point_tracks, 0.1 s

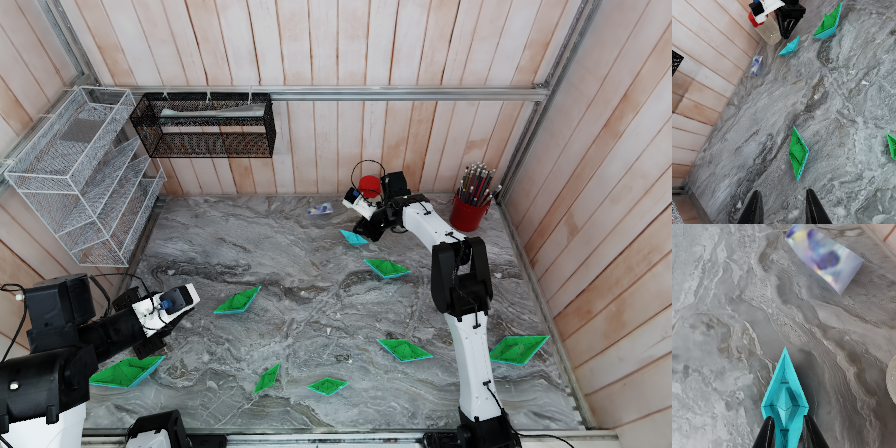R 64 12 1078, -57 23 79, 50 -66 56, 19. L -264 138 645, 48 -18 86, 48 87 -9, 22. Camera 901, -1 -65 -76
0: (386.4, 217.9, 0.983)
1: (355.1, 232.6, 1.067)
2: (361.4, 223.7, 1.089)
10: (113.9, 334.3, 0.542)
11: (188.2, 315.3, 0.643)
12: (177.3, 293.4, 0.647)

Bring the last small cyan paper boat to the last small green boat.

0: (382.5, 223.7, 1.004)
1: (352.2, 237.5, 1.088)
2: (358.5, 228.8, 1.109)
10: (113.8, 334.2, 0.542)
11: (188.1, 315.3, 0.643)
12: (177.1, 293.1, 0.647)
